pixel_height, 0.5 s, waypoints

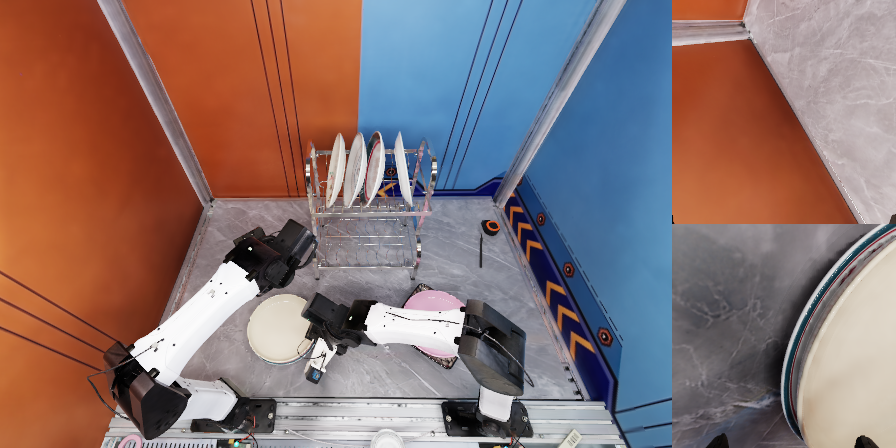R -60 815 290, -39 90 20, -85 -43 30, 58. L -212 612 416, -51 60 62, 37 80 -47, 95. Camera 889, -2 77 64, 100 2 0

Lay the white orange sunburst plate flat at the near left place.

R328341108500501500537 L254255277500500500501
